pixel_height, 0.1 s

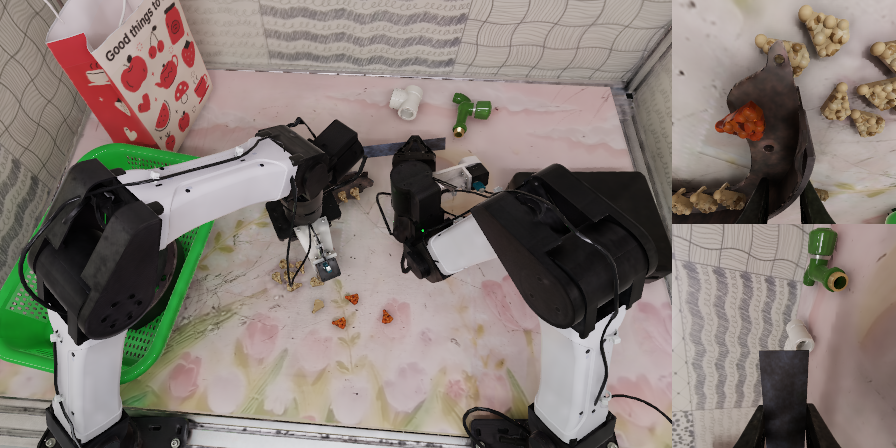R 130 627 466, 14 22 97, 15 96 -24, 26. L -65 677 339, -6 99 15, -92 0 -40, 21. Camera 711, -1 89 45, 100 2 0

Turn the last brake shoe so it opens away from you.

R416149085500500500474 L304226036500500500487
